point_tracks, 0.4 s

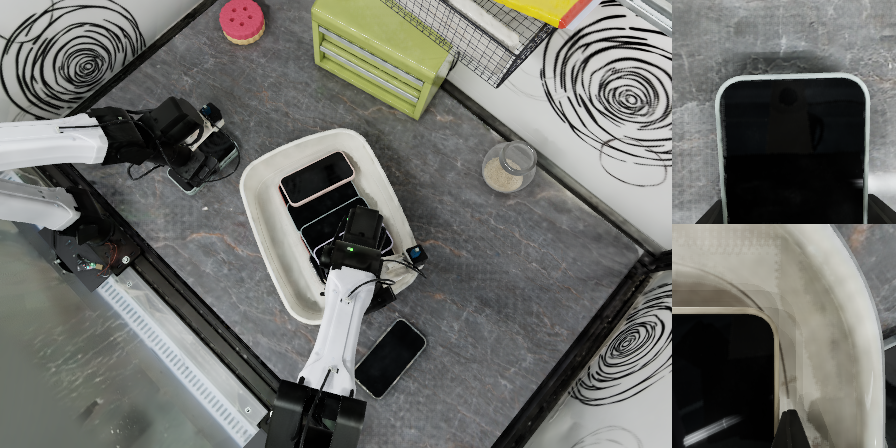R 79 129 849, 31 31 90, 39 82 -42, 0. L -287 -138 935, 22 0 98, 74 65 -17, 74. Camera 902, 0 -24 -97
0: (360.2, 278.0, 0.741)
1: (374.4, 285.9, 0.853)
2: (378.8, 295.0, 0.845)
10: (167.9, 150.6, 0.818)
11: (216.7, 173.5, 0.928)
12: (186.2, 145.9, 0.943)

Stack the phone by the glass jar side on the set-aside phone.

0: (360.3, 279.1, 0.742)
1: (374.4, 287.9, 0.854)
2: (378.8, 297.0, 0.845)
10: (168.2, 150.5, 0.818)
11: (220.4, 176.2, 0.926)
12: (183.6, 142.9, 0.945)
